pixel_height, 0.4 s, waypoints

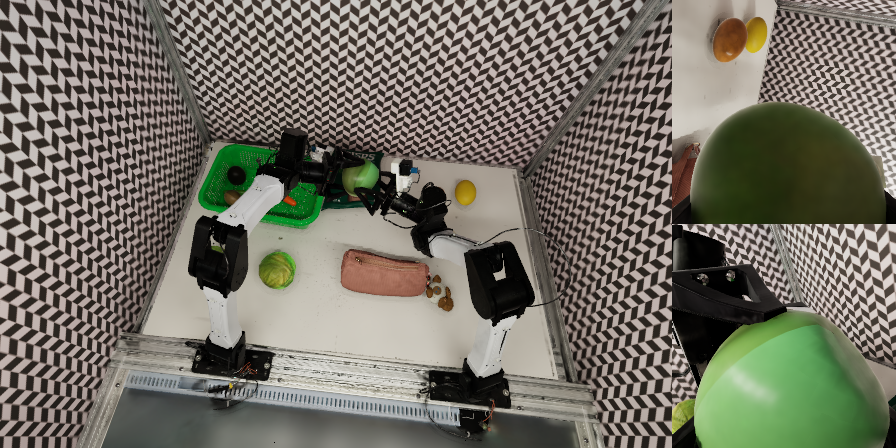R 96 746 568, -85 -9 52, 47 33 82, 90. L 60 735 577, 95 29 11, 26 -94 21, 91. Camera 978, 2 86 51, 100 -2 0

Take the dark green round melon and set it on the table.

R365179237502502499501 L353177243500500500459
